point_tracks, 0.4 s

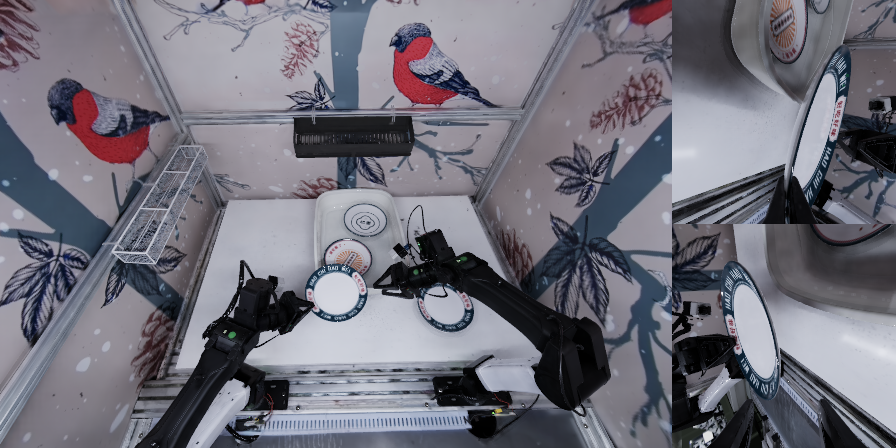R 128 179 766, -82 38 43, 58 52 63, 46. L -73 225 754, 70 -1 71, 46 -76 -46, 4. Camera 889, -1 -64 -77
0: (423.0, 275.3, 0.714)
1: (376.2, 283.8, 0.745)
2: (387.4, 292.7, 0.786)
10: (271.4, 316.7, 0.669)
11: (311.3, 303.3, 0.749)
12: (307.6, 308.7, 0.760)

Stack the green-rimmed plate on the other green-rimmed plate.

10: (271.6, 317.5, 0.669)
11: (311.7, 305.2, 0.748)
12: (308.7, 309.8, 0.757)
